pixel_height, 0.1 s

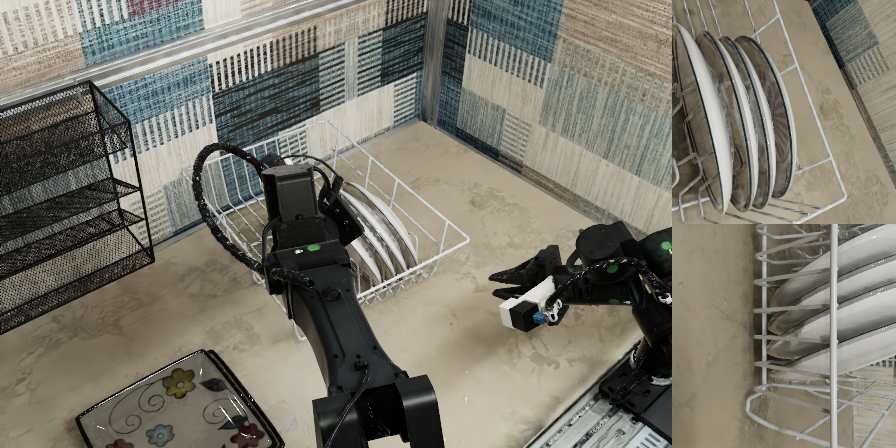R 253 768 737, -80 43 41, -26 -88 41, 22. L 0 622 723, 23 42 88, 75 -65 11, 29. Camera 910, 0 66 75, 100 -1 0

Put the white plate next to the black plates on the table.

R515250183487514520501 L335220268503495495499
